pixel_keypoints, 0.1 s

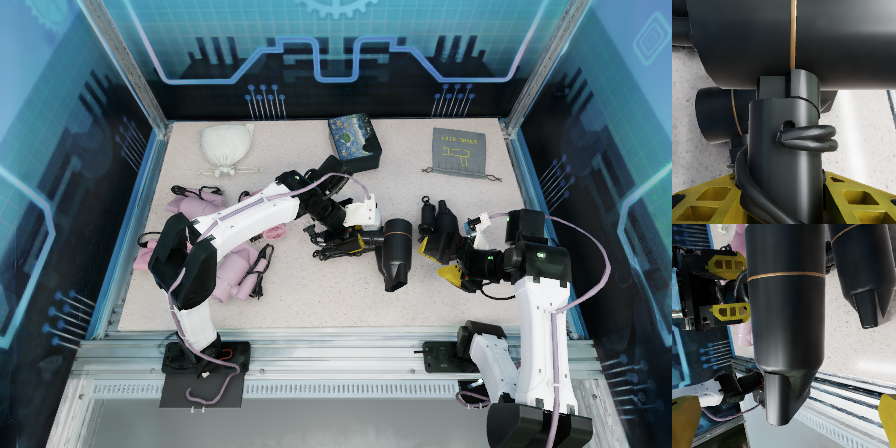R 200 78 785, -74 1 68, 58 53 62, 92. L 57 34 893, 62 48 63, -10 84 -54, 33. Camera 943, 0 -50 -87

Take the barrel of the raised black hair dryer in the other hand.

R655562500584536497608576502 L491487489525532493526521474
